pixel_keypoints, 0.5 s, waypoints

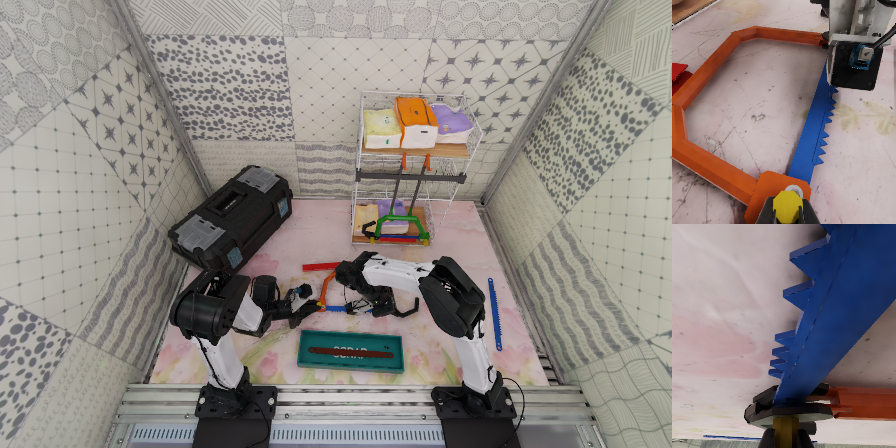R 170 256 900, 50 51 70, -10 -77 63, 13. L -61 257 906, 87 4 50, 31 74 -60, 13. Camera 894, 1 -63 -78

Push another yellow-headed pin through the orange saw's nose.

R540602492558634484554608502 L443626496483632486478607502
